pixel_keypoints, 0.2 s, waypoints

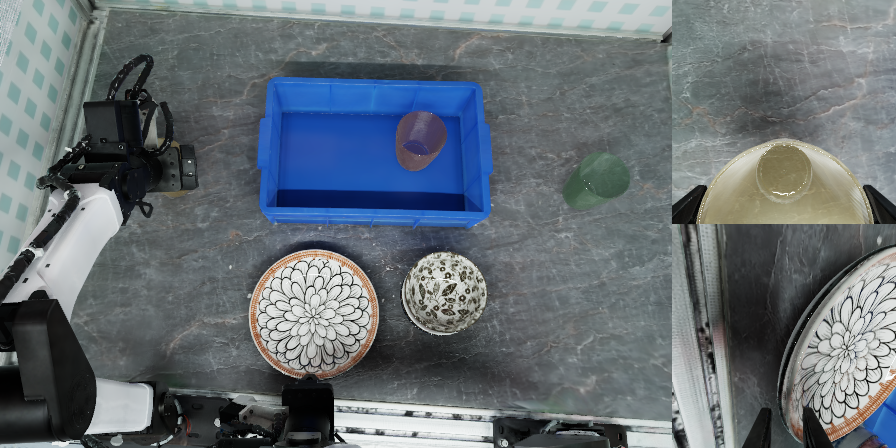R -37 240 741, -1 -22 97, -1 -97 -22, 20. L -284 -98 827, -3 -23 97, 100 -4 3, 92. Camera 846, 1 -29 -96

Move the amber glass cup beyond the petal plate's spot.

R472814515476755512475723514 L306430520366416518295419518
